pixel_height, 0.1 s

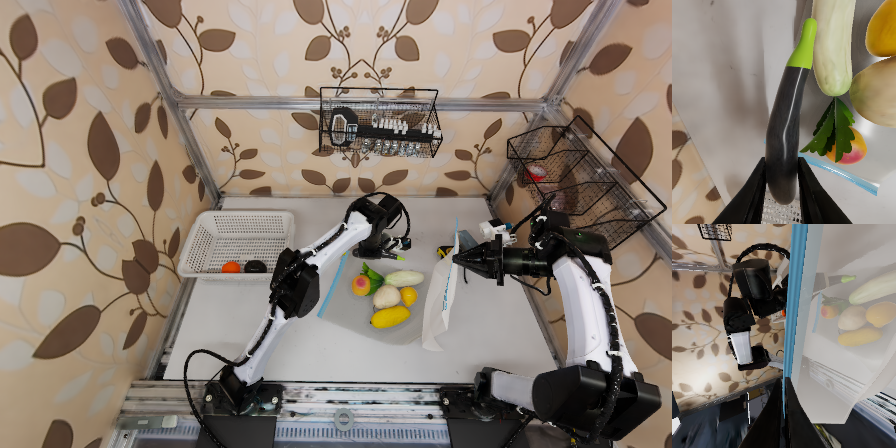R 277 565 358, -86 41 31, 38 91 -16, 3. L 104 768 514, 7 97 23, -7 24 -97, 30. Camera 889, 0 78 63, 100 0 0

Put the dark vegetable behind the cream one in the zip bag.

R459259323500500500497 L372252099501494501496
